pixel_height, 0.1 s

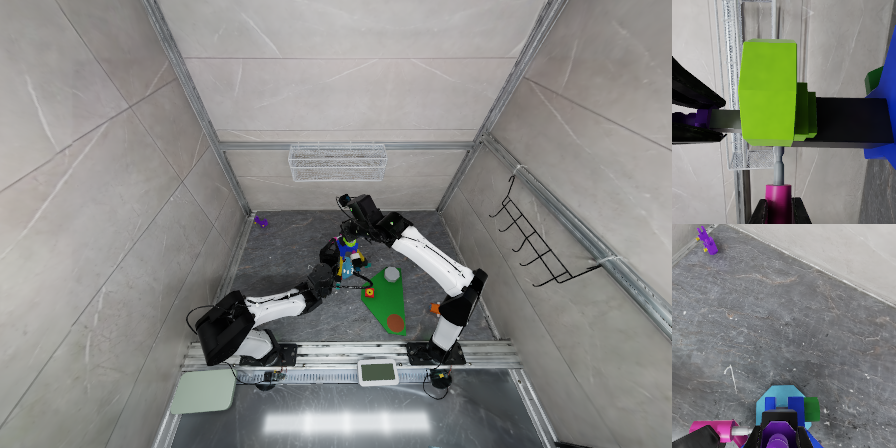R 37 590 485, -41 69 60, 83 1 56, 19. L -7 641 450, 17 -1 99, 0 100 1, 13. Camera 910, 0 76 65, 100 0 0

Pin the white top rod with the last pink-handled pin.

R346227323500498499481 L334243270500501500487
